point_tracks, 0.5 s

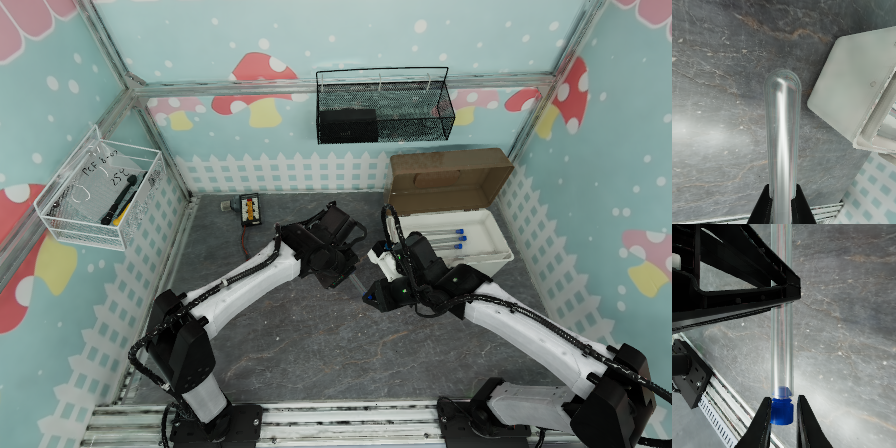R 79 170 753, -62 30 73, 75 -4 66, 14. L 30 118 795, 40 34 85, 74 -67 -8, 13. Camera 884, -1 -62 -78
0: (410.7, 289.2, 0.665)
1: (365.2, 298.5, 0.742)
2: (375.0, 295.7, 0.764)
10: (327.8, 260.0, 0.693)
11: (353.3, 267.8, 0.794)
12: (343.2, 276.6, 0.797)

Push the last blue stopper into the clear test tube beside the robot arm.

0: (410.2, 288.5, 0.667)
1: (362.9, 298.6, 0.739)
2: (376.5, 294.9, 0.769)
10: (328.1, 260.1, 0.694)
11: (351.3, 269.1, 0.796)
12: (345.3, 274.5, 0.797)
